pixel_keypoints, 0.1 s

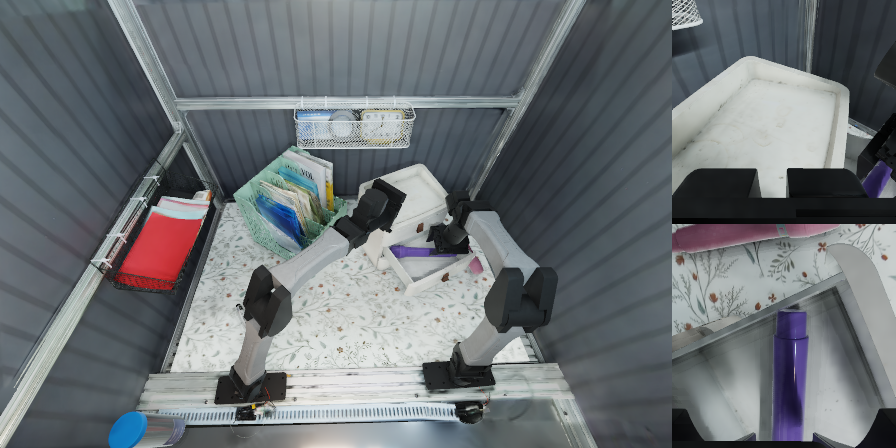R 321 79 890, 5 44 89, 2 90 -44, 48. L 180 -23 835, 66 -33 68, 72 55 -43, 0. Camera 899, -1 -62 -79

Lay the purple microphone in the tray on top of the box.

R605514496593522497596550497 L534516520555502524550497524
